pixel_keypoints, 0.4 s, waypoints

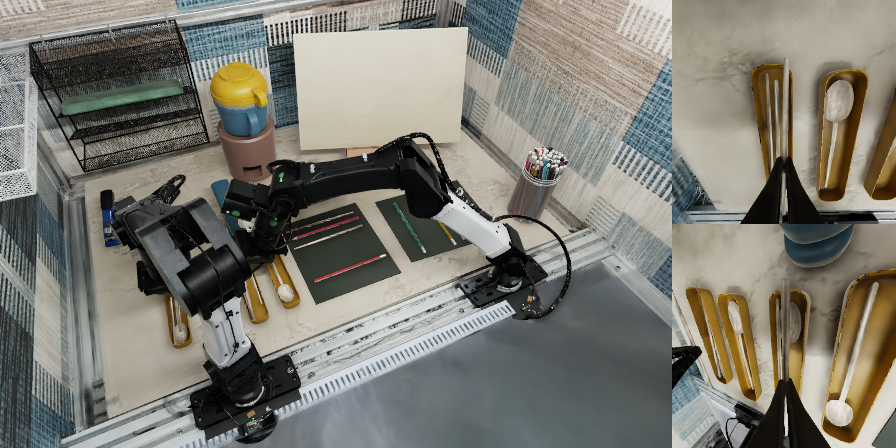R -186 95 988, -39 69 62, 84 -1 54, 4. L -337 141 948, -4 61 79, 95 -22 23, 4. Camera 851, 0 -67 -74

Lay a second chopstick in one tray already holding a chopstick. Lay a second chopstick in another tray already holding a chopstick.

R428522508407577507415577503 L321559499340602500331606501
